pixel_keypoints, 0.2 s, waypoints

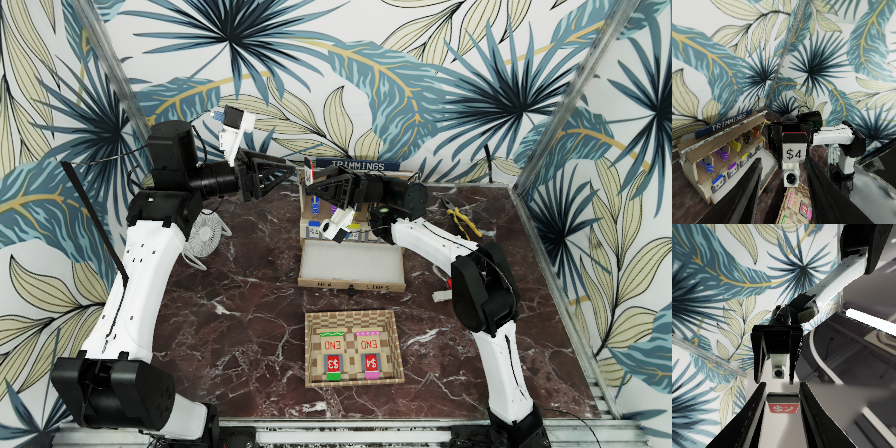R -46 -72 682, -89 -1 -45, 41 40 -82, 31. L -94 -101 659, 91 -22 36, 42 40 -82, 44. Camera 879, 2 -62 -78

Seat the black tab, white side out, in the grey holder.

R526453518467443518476455525 L380434501454425496442410503
